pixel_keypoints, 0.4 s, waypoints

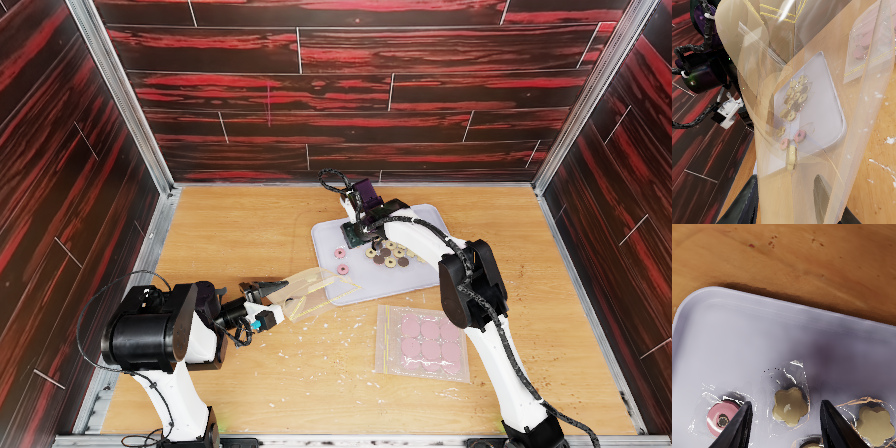R 52 30 1071, -22 18 96, 90 -34 27, 46. L -114 155 891, 87 -32 37, 25 94 21, 37. Camera 899, 0 -63 -78

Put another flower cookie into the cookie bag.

R531513523510531521529520519 L398636498452619498446589500
